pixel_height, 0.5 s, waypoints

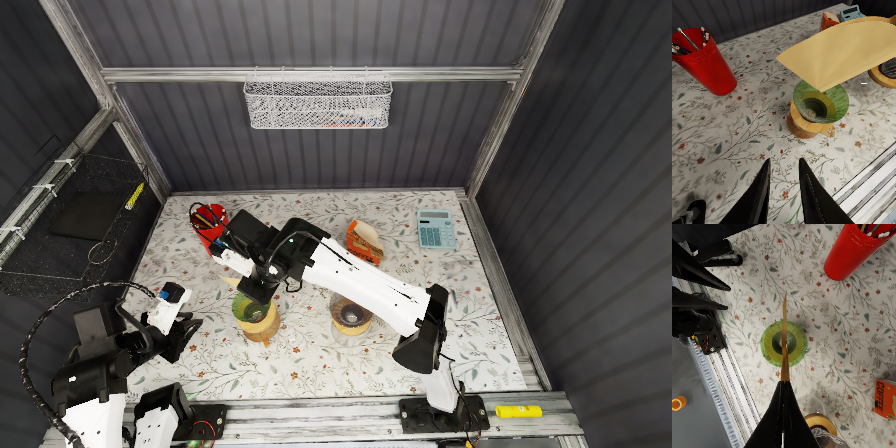R -175 612 334, -43 88 21, 40 -2 92, 2. L -322 682 285, 38 64 67, 87 0 -49, 28. Camera 884, -1 77 63, 100 1 0

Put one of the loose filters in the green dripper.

R260295228500500499498 L193321202500500500499
